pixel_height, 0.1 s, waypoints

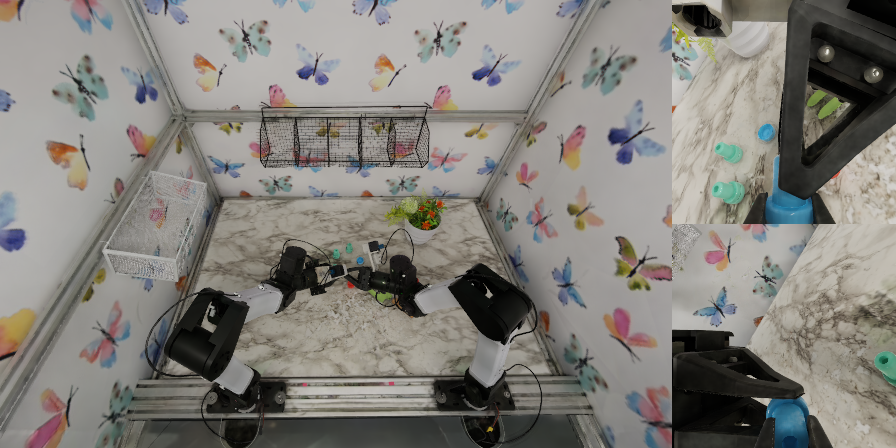R 39 775 443, -91 20 36, 37 78 50, 16. L 6 780 444, 77 46 44, 23 45 -86, 25. Camera 887, 1 77 64, 100 -1 0

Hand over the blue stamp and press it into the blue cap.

R346273113499500501484 L336274107501501500489
